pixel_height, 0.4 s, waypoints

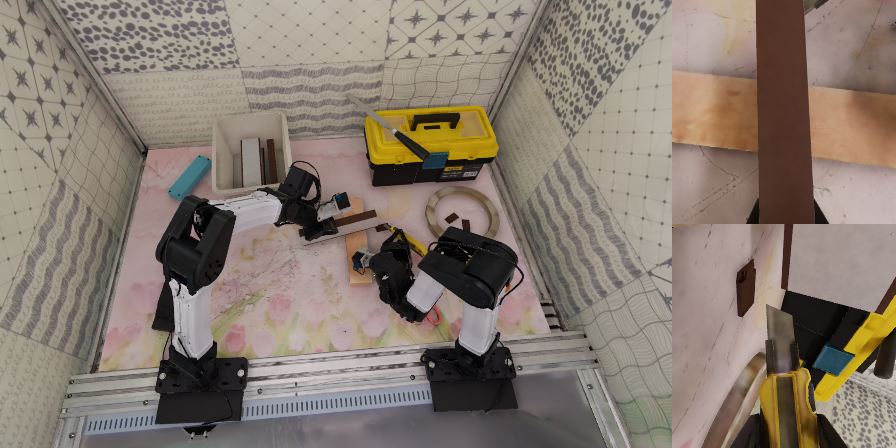R 171 852 476, 22 24 94, -27 -92 30, 33. L -8 866 518, 63 76 15, 22 1 -98, 22. Camera 920, 0 85 52, 100 0 0

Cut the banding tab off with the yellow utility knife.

R415238087493502514467 L332228054499500500478
